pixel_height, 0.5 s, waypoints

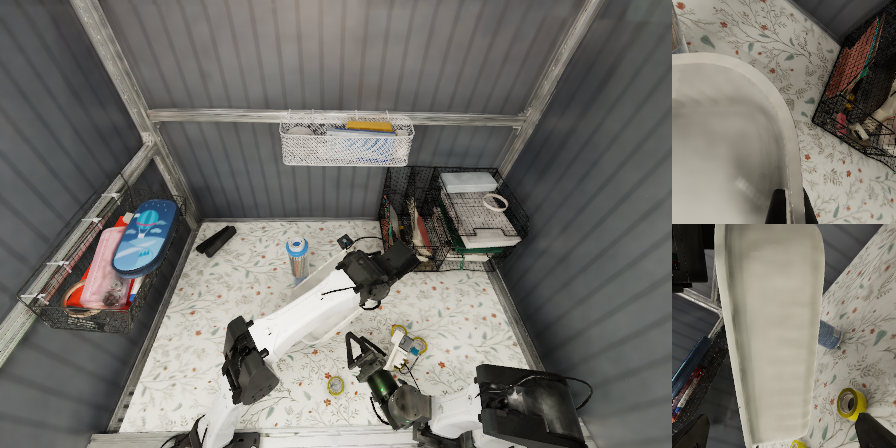R 65 703 253, -47 -1 88, 41 88 22, 90. L 91 634 406, 1 75 66, 82 -39 43, 4. Camera 871, 1 74 67, 100 -2 0

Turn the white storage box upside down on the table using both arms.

R344318173499497500500 L366272237500500500496
